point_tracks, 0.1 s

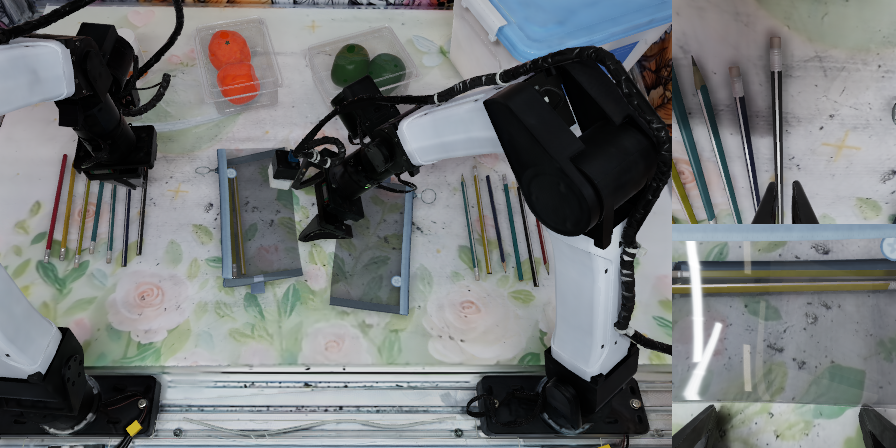R -50 -22 800, -70 43 57, -14 -87 48, 90. L -296 -64 782, 1 45 89, 100 -7 3, 11. Camera 704, 2 -48 -88
0: (360.8, 171.6, 0.731)
1: (307.5, 241.5, 0.774)
2: (299.6, 179.8, 0.826)
10: (104.8, 131.7, 0.675)
11: (147.4, 180.3, 0.782)
12: (126.7, 181.7, 0.781)

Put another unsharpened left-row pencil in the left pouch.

0: (360.8, 171.7, 0.731)
1: (307.5, 241.6, 0.774)
2: (299.5, 179.9, 0.826)
10: (104.3, 134.4, 0.679)
11: (144.9, 184.2, 0.785)
12: (124.2, 185.7, 0.784)
